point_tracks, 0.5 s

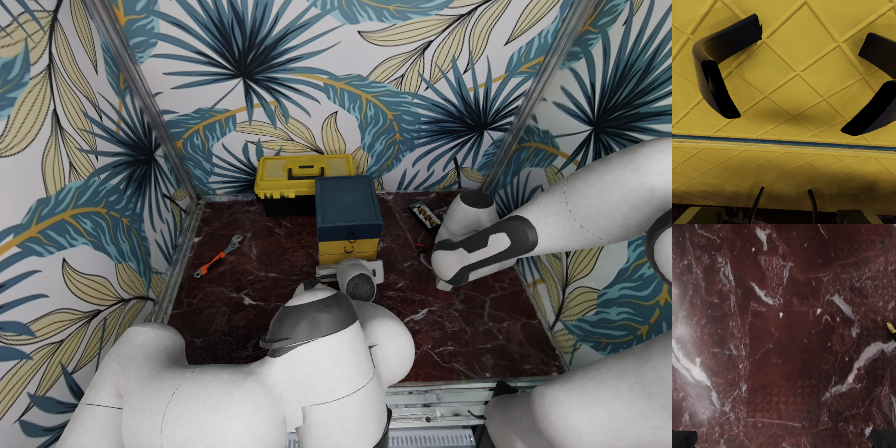R 302 122 869, 0 63 78, 27 -75 60, 78. L 38 133 963, -6 -6 100, 99 -10 6, 51. Camera 872, 1 -63 -78
0: (453.6, 242.2, 0.776)
1: (439.7, 281.0, 0.840)
2: (441.9, 252.8, 0.899)
10: (352.2, 273.9, 0.843)
11: (358.7, 264.4, 0.965)
12: (336.7, 266.8, 0.961)

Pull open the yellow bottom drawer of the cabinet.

0: (453.6, 242.4, 0.776)
1: (439.7, 281.2, 0.840)
2: (441.9, 252.9, 0.899)
10: (353.1, 273.3, 0.848)
11: (356.9, 264.4, 0.969)
12: (339.8, 265.7, 0.966)
